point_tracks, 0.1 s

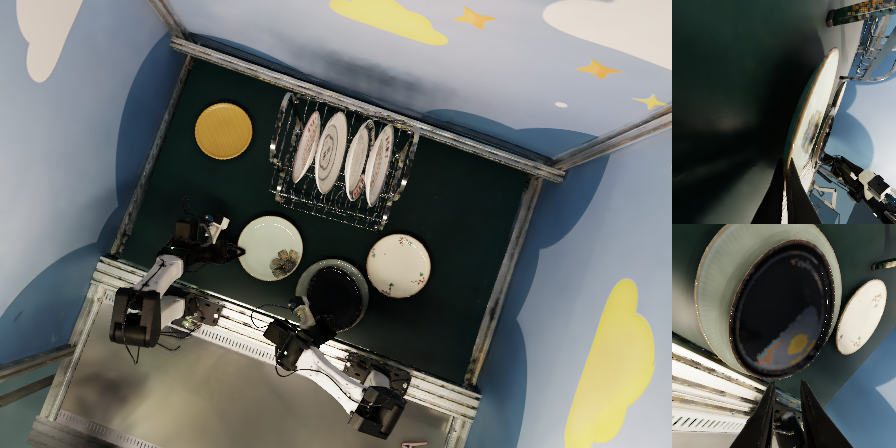R -25 282 1339, 36 -20 91, 74 -53 -41, 27. L -292 87 1426, 81 3 58, 58 -11 -81, 4. Camera 1457, 0 -7 -100
0: (310.3, 339.9, 1.230)
1: (321.5, 325.6, 1.349)
2: (333.4, 318.4, 1.330)
10: (202.2, 252.7, 1.356)
11: (242.2, 252.1, 1.416)
12: (238.9, 252.5, 1.436)

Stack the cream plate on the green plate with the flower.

0: (324.2, 333.7, 1.231)
1: (325.5, 323.1, 1.353)
2: (339.3, 316.0, 1.343)
10: (198.3, 251.2, 1.337)
11: (239.4, 250.0, 1.394)
12: (236.9, 250.3, 1.411)
